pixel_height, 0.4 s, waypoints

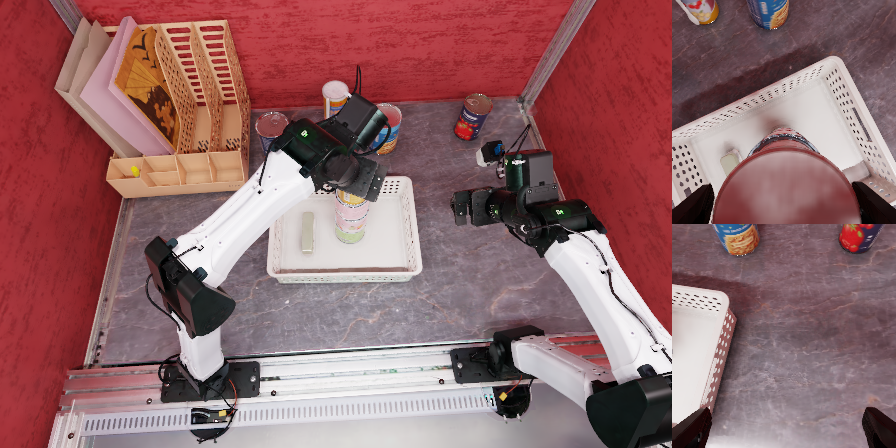R 284 664 397, -11 77 62, 98 -1 19, 91. L 28 609 416, 21 87 45, 91 0 -41, 85. Camera 853, -1 89 46, 100 1 0

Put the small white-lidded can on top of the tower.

R476199189500500500501 L345178276499499500506
